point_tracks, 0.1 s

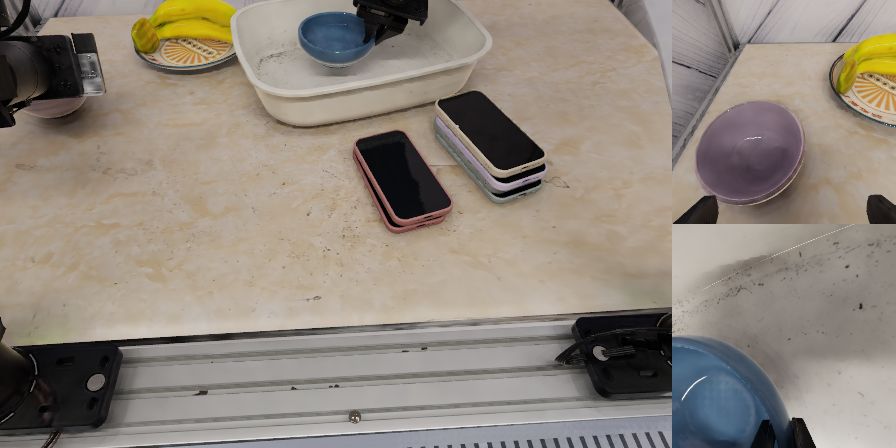R 56 -290 695, -25 30 92, 96 18 20, 8. L -359 -200 569, -24 -37 90, 97 -13 20, 87. Camera 410, -2 -65 -76
0: (402.9, -28.6, 0.584)
1: (363.9, 32.4, 0.692)
2: (381.4, 37.2, 0.697)
10: (11.1, 71.4, 0.462)
11: (95.8, 61.9, 0.580)
12: (2.1, 67.3, 0.559)

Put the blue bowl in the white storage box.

0: (398.1, -24.1, 0.587)
1: (360.1, 36.3, 0.694)
2: (372.3, 39.9, 0.699)
10: (11.1, 71.3, 0.462)
11: (95.7, 61.7, 0.580)
12: (2.0, 67.0, 0.559)
